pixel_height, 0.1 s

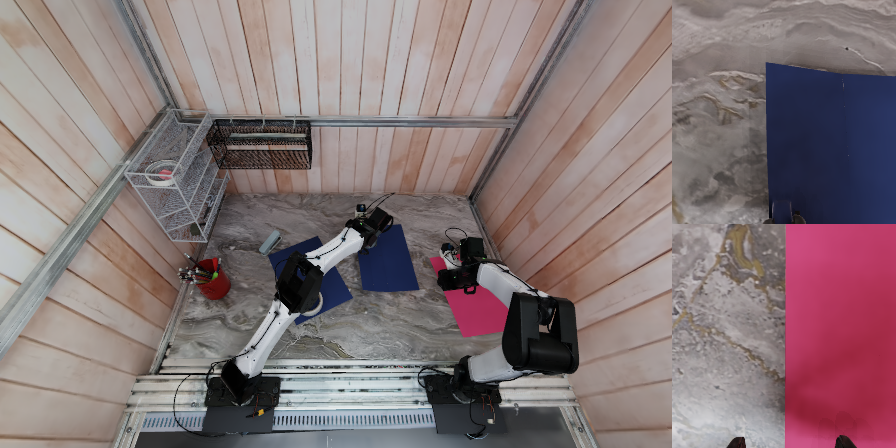R 380 852 432, -6 94 33, 99 1 15, 42. L 87 834 609, -7 78 62, 100 4 7, 8. Camera 892, 0 78 63, 100 0 0

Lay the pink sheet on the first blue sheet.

R446282040500500500499 L358238052498500501492
